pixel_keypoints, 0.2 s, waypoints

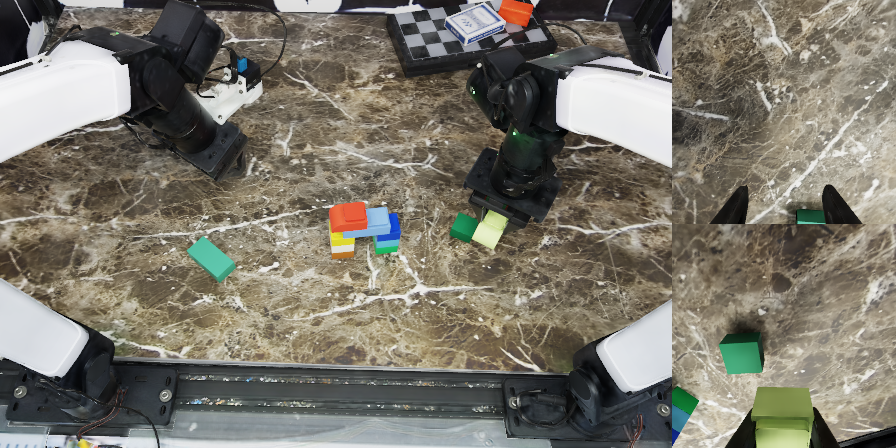R 213 -5 713, 0 54 84, 85 45 -29, 30. L -155 -90 732, 19 25 95, 80 52 -30, 49. Camera 689, 0 -52 -86

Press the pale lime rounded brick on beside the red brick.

R653393476624481470639480490 L348346500408422499369383501
